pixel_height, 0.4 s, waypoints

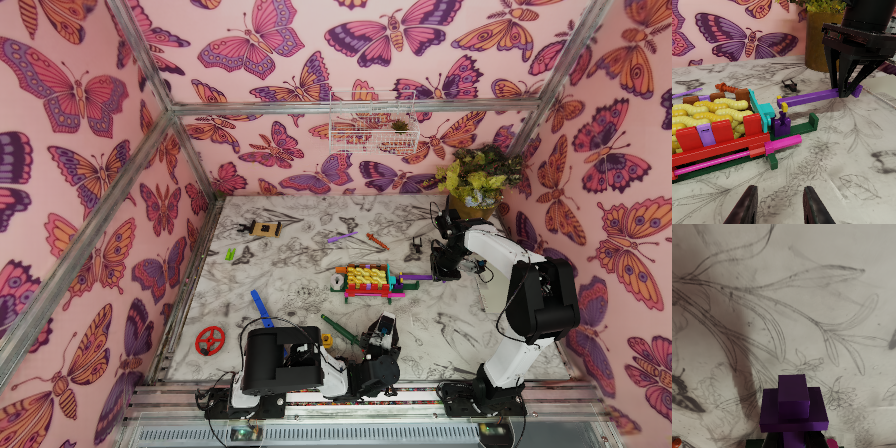R 298 811 445, -10 100 1, -3 0 -100, 12. L 129 789 299, 38 17 91, 92 -1 -39, 32. Camera 885, -1 78 63, 100 2 0

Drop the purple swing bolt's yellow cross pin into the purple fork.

R434278063499500503488 L390321089500495501499
